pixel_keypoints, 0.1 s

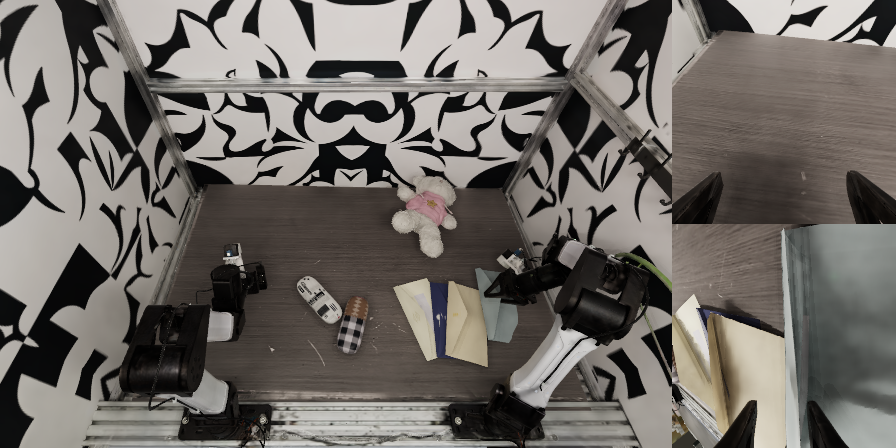R 440 201 942, -57 46 68, 81 44 39, 33. L -263 123 958, -8 -42 90, 99 -9 4, 88. Camera 904, 1 -62 -78

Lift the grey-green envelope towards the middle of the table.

R697585500654605506658609493 L408612500435570497397572498
